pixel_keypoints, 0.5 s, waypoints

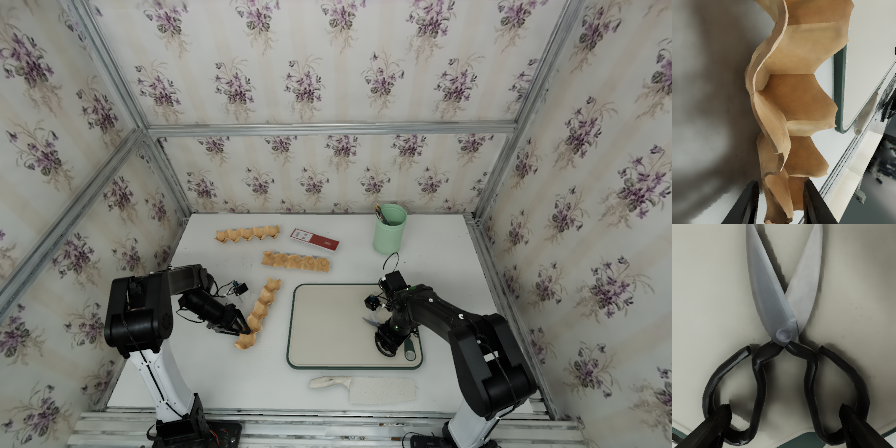R 167 324 904, -4 63 78, 71 -53 47, 75. L -269 312 916, 68 64 36, 66 -31 -68, 30. Camera 916, -2 -67 -74

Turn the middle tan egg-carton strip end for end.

R566644500548684502567652498 L365615468404650466394653472
